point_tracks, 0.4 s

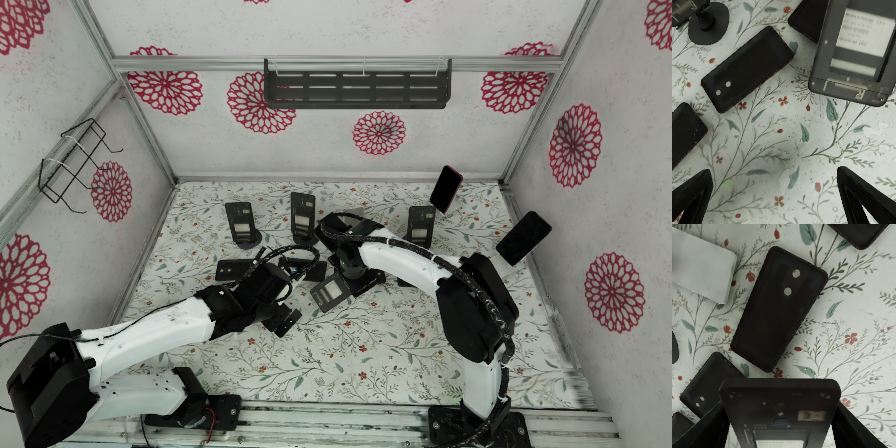R 41 131 883, 2 38 92, 56 76 -33, 70. L -134 187 849, 22 11 97, 72 65 -24, 93. Camera 867, -2 -63 -78
0: (353.3, 263.0, 0.772)
1: (342.2, 262.1, 0.898)
2: (362.6, 291.1, 0.868)
10: (258.6, 307.4, 0.733)
11: (296.6, 318.2, 0.836)
12: (264.6, 285.2, 0.863)

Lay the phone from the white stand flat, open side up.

0: (361.2, 281.0, 0.798)
1: (351.8, 299.0, 0.902)
2: (358.1, 316.1, 0.871)
10: (262.1, 313.7, 0.730)
11: (295.8, 331.1, 0.829)
12: (266.2, 295.4, 0.861)
